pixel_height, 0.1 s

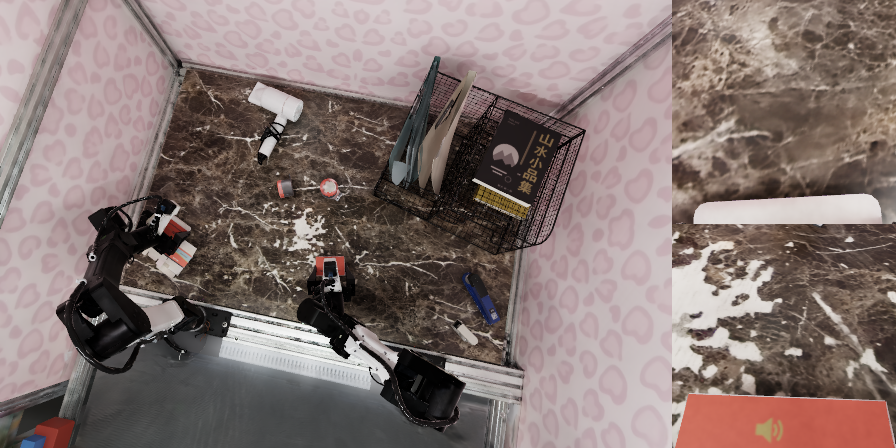R -18 1031 54, -5 57 82, 100 1 6, 81. L -470 1046 180, 34 83 44, 78 1 -62, 78. Camera 1068, 0 98 18, 100 0 0

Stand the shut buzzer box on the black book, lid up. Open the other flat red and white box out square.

R332270029498501498489 L179227018500500497491
